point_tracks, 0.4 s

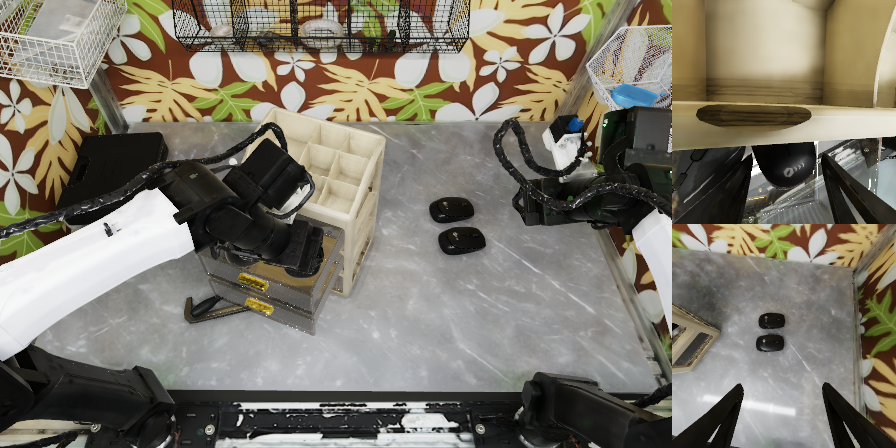R 323 -37 677, -9 -3 100, 99 -11 9, 77. L -60 46 673, 33 29 90, 91 15 -39, 71. Camera 761, 0 -60 -80
0: (594.7, 198.3, 0.558)
1: (512.5, 203.6, 0.673)
2: (571.6, 196.9, 0.681)
10: (259.8, 232.3, 0.566)
11: (324.1, 258.6, 0.656)
12: (272.8, 248.3, 0.691)

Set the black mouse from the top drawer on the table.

0: (594.7, 198.3, 0.558)
1: (512.3, 203.6, 0.673)
2: (571.7, 196.9, 0.681)
10: (261.4, 238.1, 0.569)
11: (326.5, 260.7, 0.659)
12: (274.5, 251.0, 0.695)
